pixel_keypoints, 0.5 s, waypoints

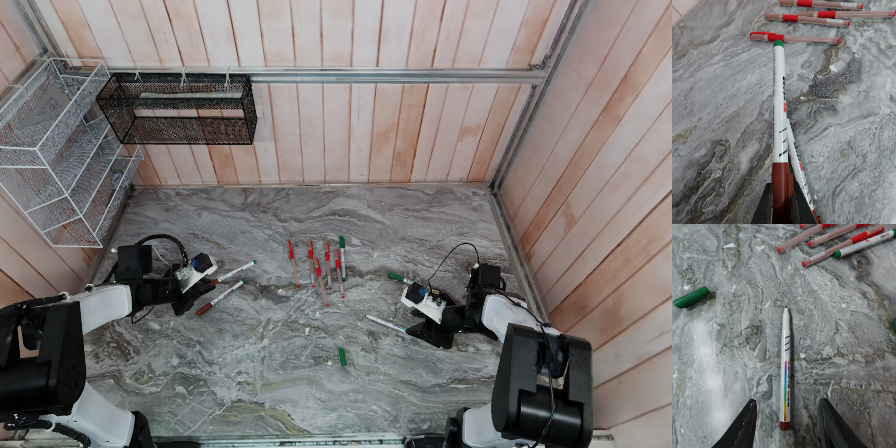R 178 224 882, -65 25 72, 40 -70 60, 45. L -306 148 934, 58 3 81, 51 77 -39, 12. Camera 878, 0 -64 -77

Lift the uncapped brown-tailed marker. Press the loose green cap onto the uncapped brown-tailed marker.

R624642500574668498582628502 L309601521356603524352595520
